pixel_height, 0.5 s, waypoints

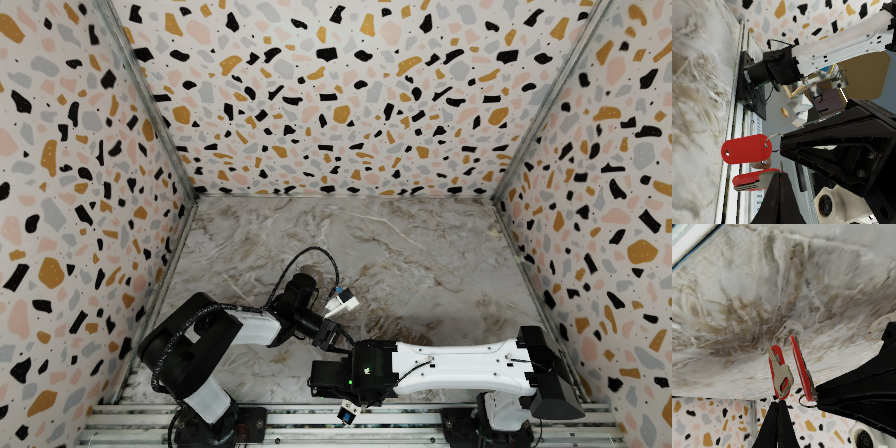R 90 732 230, 13 85 51, -87 -15 47, 2. L 54 741 251, 88 9 -48, -12 -91 -39, 2. Camera 875, 1 76 64, 100 -2 0

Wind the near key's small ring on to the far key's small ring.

R372358144500500500498 L357351132501503497498
